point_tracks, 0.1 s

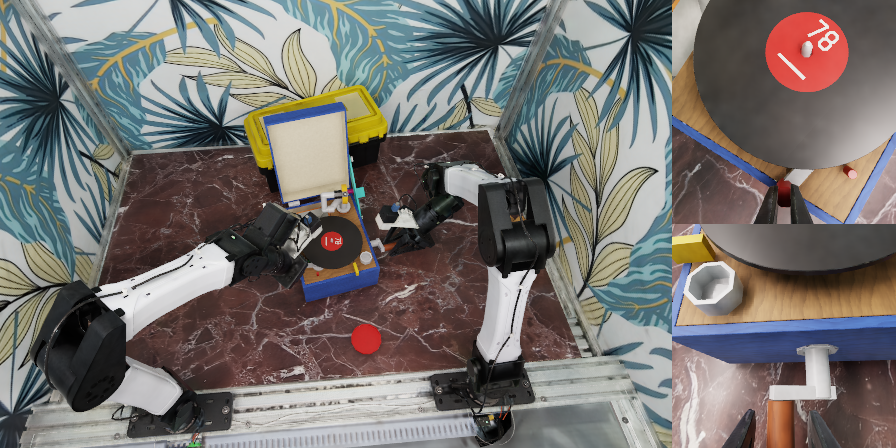R 133 54 944, -66 60 45, -25 -74 63, 36. L -84 89 866, 34 17 92, 73 57 -37, 11. Camera 882, -1 -55 -84
0: (430.2, 215.8, 0.890)
1: (395.8, 255.7, 0.926)
2: (387.9, 237.5, 0.961)
10: (271.1, 259.8, 0.756)
11: (302.9, 268.7, 0.861)
12: (293.1, 260.2, 0.872)

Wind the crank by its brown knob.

0: (430.2, 215.8, 0.890)
1: (395.8, 255.6, 0.926)
2: (387.9, 237.6, 0.961)
10: (277.0, 268.3, 0.746)
11: (302.5, 270.3, 0.858)
12: (294.7, 266.4, 0.864)
